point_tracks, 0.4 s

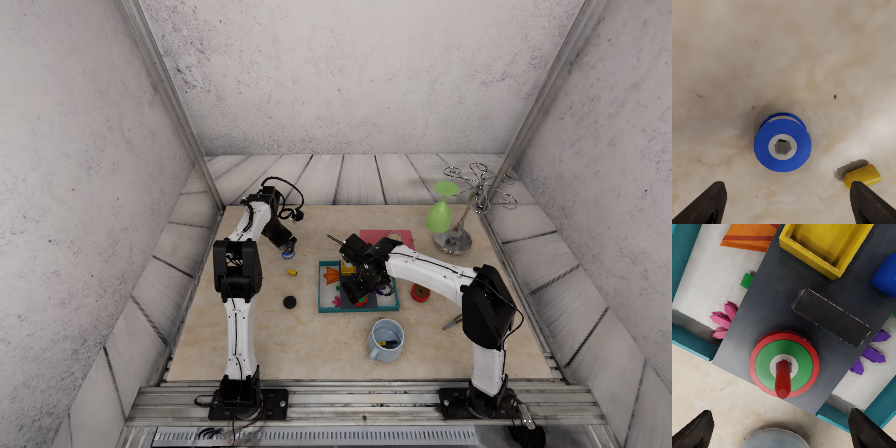R 82 207 872, -10 55 83, 85 -39 36, 89. L -190 73 1025, 15 55 82, 71 52 -47, 78. Camera 886, 0 -67 -74
0: (370.3, 275.8, 0.772)
1: (347.7, 299.7, 0.852)
2: (376.5, 282.8, 0.891)
10: (272.6, 226.3, 0.926)
11: (292.2, 251.8, 1.002)
12: (275.5, 236.8, 1.048)

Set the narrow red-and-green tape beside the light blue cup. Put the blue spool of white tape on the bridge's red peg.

0: (370.9, 275.5, 0.767)
1: (347.7, 298.4, 0.849)
2: (376.8, 281.5, 0.887)
10: (272.6, 226.3, 0.926)
11: (292.2, 251.7, 1.002)
12: (275.5, 236.7, 1.048)
